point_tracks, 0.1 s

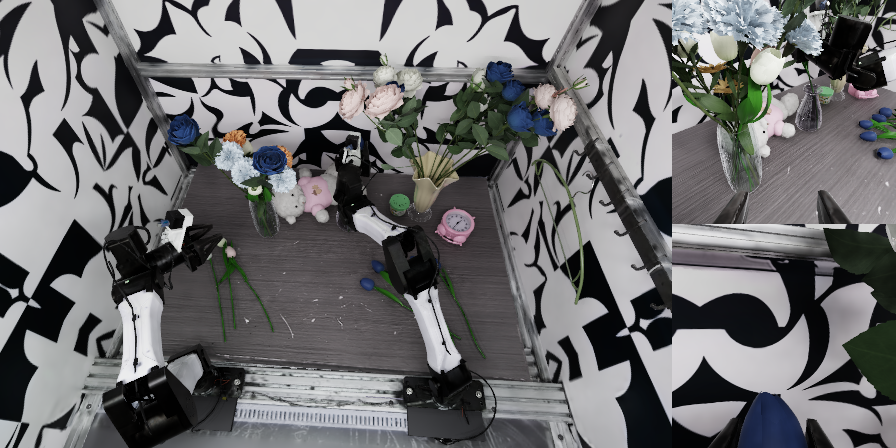R 68 -237 1048, 26 -87 42, 96 19 -19, 34. L -299 22 856, 70 -47 54, 71 57 -42, 38. Camera 997, 0 -57 -83
0: (349.1, 177.0, 0.997)
1: (349.9, 142.9, 1.053)
2: (367.8, 145.5, 1.043)
10: (165.1, 258.7, 0.791)
11: (219.4, 239.9, 0.844)
12: (206.1, 226.1, 0.868)

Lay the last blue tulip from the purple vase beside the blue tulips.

0: (349.2, 177.5, 1.000)
1: (351.0, 143.6, 1.056)
2: (366.7, 146.0, 1.046)
10: (165.0, 258.6, 0.791)
11: (219.4, 240.0, 0.844)
12: (206.1, 226.1, 0.868)
